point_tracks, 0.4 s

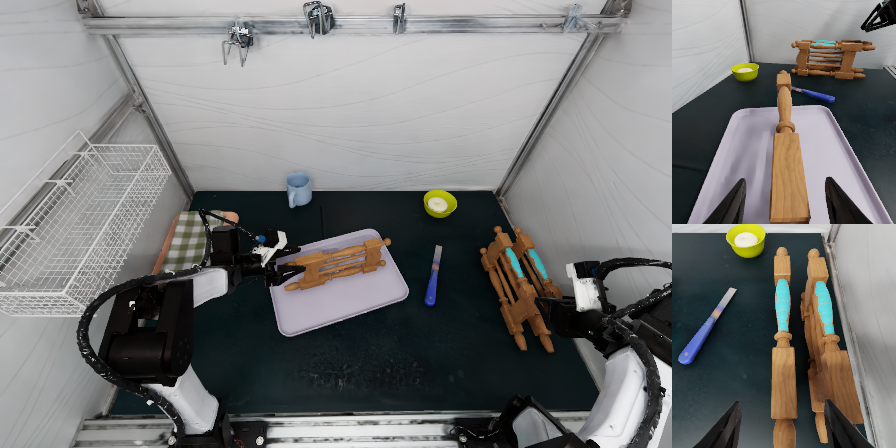R 472 170 651, -2 -16 99, 100 -2 2, 58. L -98 92 775, 94 -8 32, 27 75 -60, 57. Camera 795, 0 -64 -77
0: (603.3, 330.9, 0.532)
1: (535.9, 302.8, 0.650)
2: (571.4, 302.0, 0.651)
10: (249.8, 265.2, 0.736)
11: (300.9, 272.1, 0.752)
12: (295.2, 247.6, 0.798)

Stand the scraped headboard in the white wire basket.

0: (603.4, 330.9, 0.533)
1: (535.8, 302.8, 0.650)
2: (571.4, 302.0, 0.652)
10: (252.7, 267.5, 0.744)
11: (303.3, 274.6, 0.761)
12: (297.1, 250.4, 0.809)
